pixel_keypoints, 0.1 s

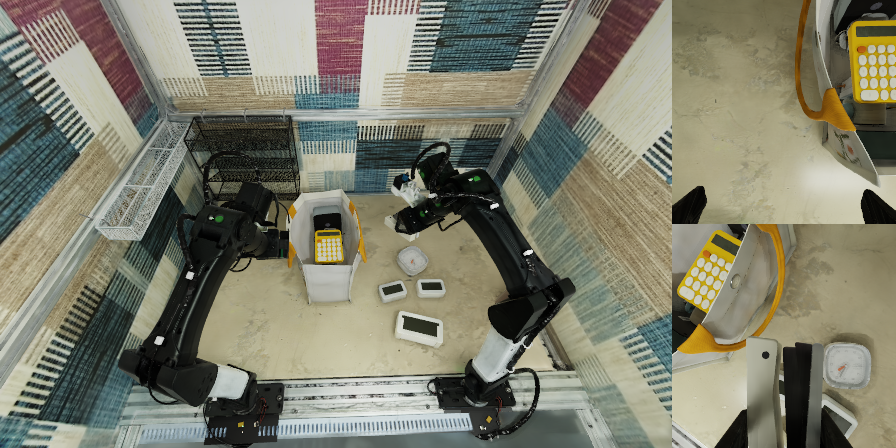R 186 3 770, -33 32 88, 82 -35 44, 40. L -179 65 712, 0 25 97, 100 -3 1, 92. Camera 883, -1 -63 -78

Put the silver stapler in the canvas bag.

R596477500561507502575497498 L416525504454537503406540503
